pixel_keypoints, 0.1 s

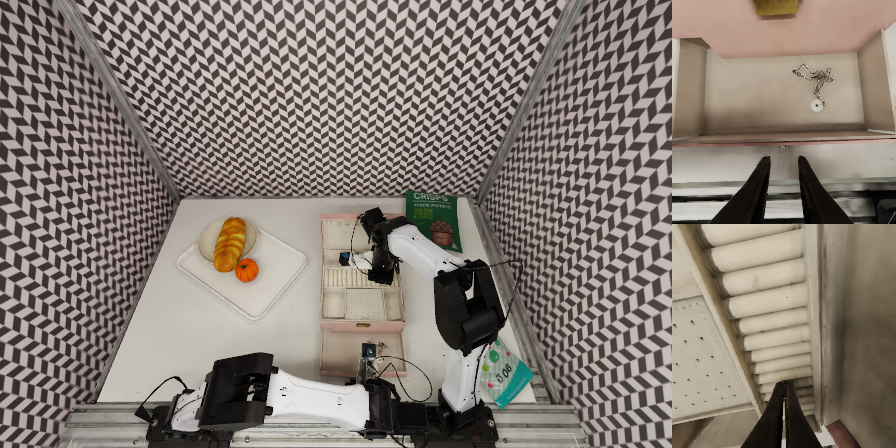R 121 152 916, -2 57 82, 18 -81 56, 0. L 70 392 778, 2 13 99, 100 4 -2, 28. Camera 894, -1 -63 -78

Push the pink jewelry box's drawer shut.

R548553513542587510543578510 L534756530540725525519725525
